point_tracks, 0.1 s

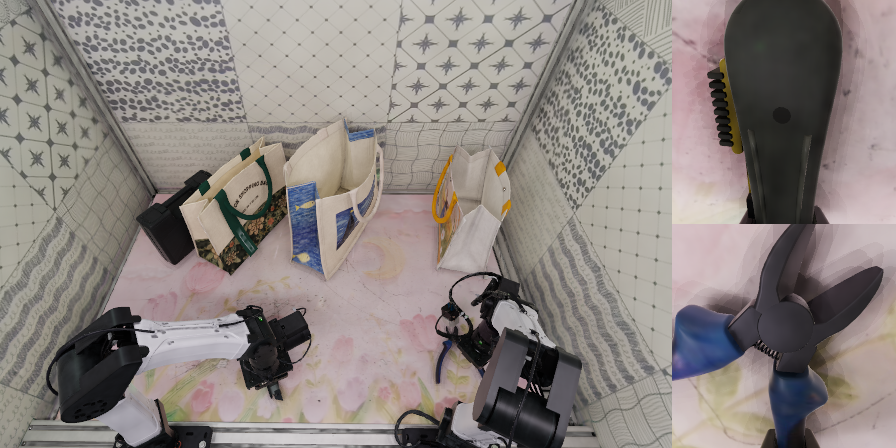R 331 319 855, 1 64 76, 83 -43 35, 12. L -152 359 828, -3 65 76, 91 -29 28, 26. Camera 885, -1 -63 -77
0: (489.2, 336.4, 0.763)
1: (468.6, 360.3, 0.849)
2: (477.9, 352.7, 0.860)
10: (264.5, 358.9, 0.737)
11: (280.4, 373.5, 0.835)
12: (261.5, 381.7, 0.822)

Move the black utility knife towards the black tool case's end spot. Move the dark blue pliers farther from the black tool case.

0: (489.1, 336.4, 0.763)
1: (470.4, 358.8, 0.851)
2: (476.2, 354.1, 0.858)
10: (265.9, 359.5, 0.740)
11: (278.2, 375.4, 0.835)
12: (270.0, 379.1, 0.829)
